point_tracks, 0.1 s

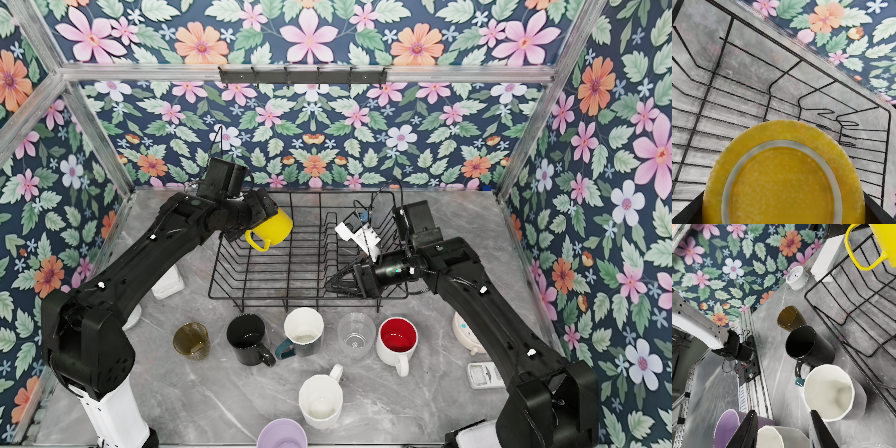R -3 109 733, -91 27 31, 27 -19 95, 34. L -173 -19 894, 27 -1 96, 83 -50 -24, 83. Camera 900, 1 -63 -78
0: (396.4, 267.0, 0.695)
1: (330.3, 287.5, 0.707)
2: (338.2, 278.0, 0.758)
10: (231.4, 214.5, 0.778)
11: (277.6, 203.8, 0.881)
12: (241.7, 226.7, 0.906)

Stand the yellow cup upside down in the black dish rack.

0: (392.1, 272.1, 0.704)
1: (333.6, 303.6, 0.727)
2: (341.7, 290.6, 0.777)
10: (236.8, 206.1, 0.798)
11: (265.3, 203.9, 0.916)
12: (241.0, 213.2, 0.920)
